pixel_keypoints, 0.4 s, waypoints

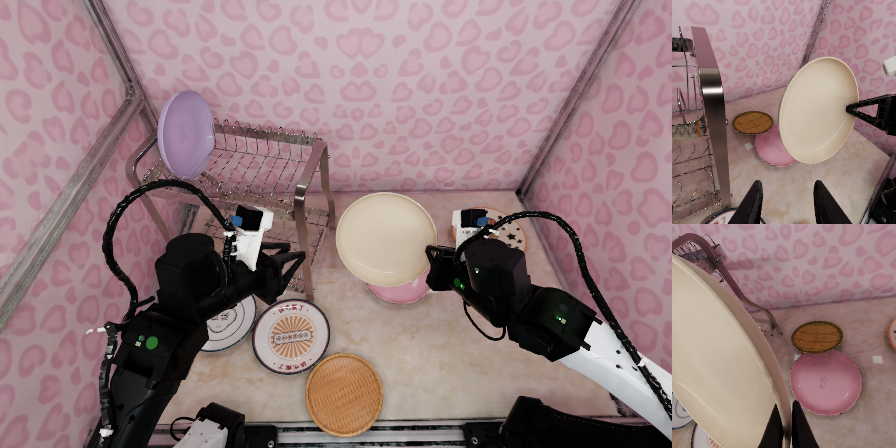R 186 52 678, -32 -38 87, 93 4 36, 5. L -76 50 607, 69 -35 64, 73 32 -61, 38. Camera 895, -1 -64 -77

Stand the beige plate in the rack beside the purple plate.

R628570468575523460583520458 L399587512471552506448531512
